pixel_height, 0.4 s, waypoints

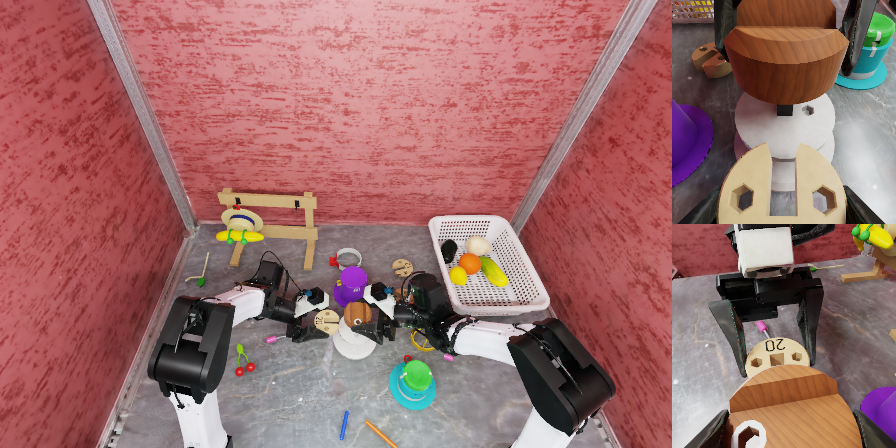R 69 759 417, -93 33 19, 20 1 98, 68. L -18 803 421, 88 48 -2, -1 -1 -100, 65. Camera 888, 1 72 69, 100 -2 0

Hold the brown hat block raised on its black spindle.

R359315131500500501495 L326323084500499500488
